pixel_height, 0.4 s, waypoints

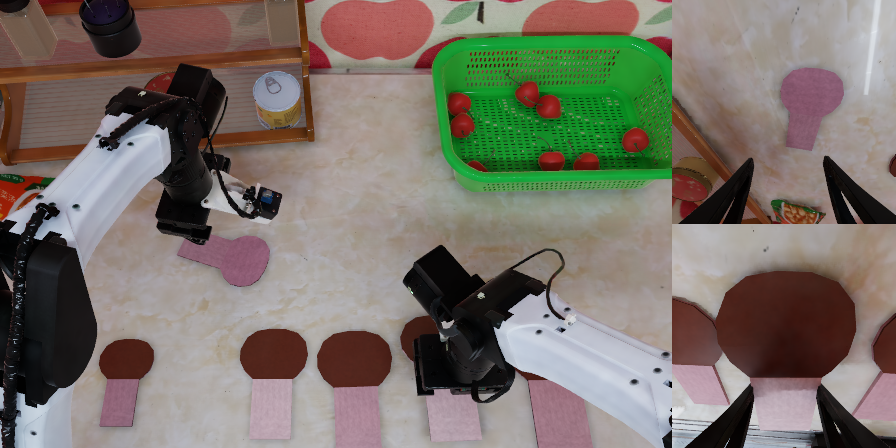R 145 811 210, -4 100 -2, 100 4 5, 62. L -182 769 432, 4 99 9, -19 10 -98, 71. Camera 848, 0 88 48, 100 0 0

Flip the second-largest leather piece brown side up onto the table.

R455387014499505496489 L200228066489507506499
